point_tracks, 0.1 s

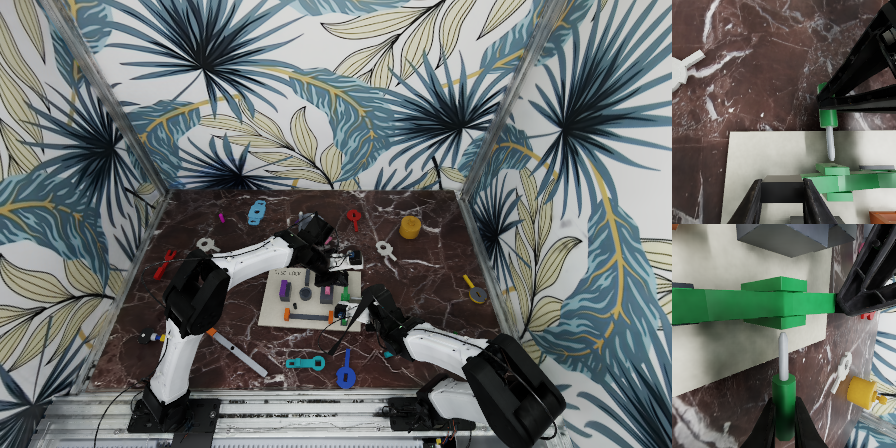R 99 219 908, -15 -13 98, 4 -99 -12, 14. L 24 161 922, 63 51 58, -6 78 -62, 28. Camera 890, 1 -62 -79
0: (382.8, 318.1, 0.790)
1: (370.2, 306.2, 0.910)
2: (370.8, 294.8, 0.906)
10: (316.7, 261.2, 0.851)
11: (343.9, 286.8, 0.907)
12: (344.6, 272.2, 0.936)

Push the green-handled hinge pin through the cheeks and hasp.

0: (382.0, 318.5, 0.790)
1: (369.3, 304.0, 0.909)
2: (369.7, 297.3, 0.906)
10: (316.7, 261.6, 0.849)
11: (344.0, 285.4, 0.908)
12: (344.5, 274.8, 0.929)
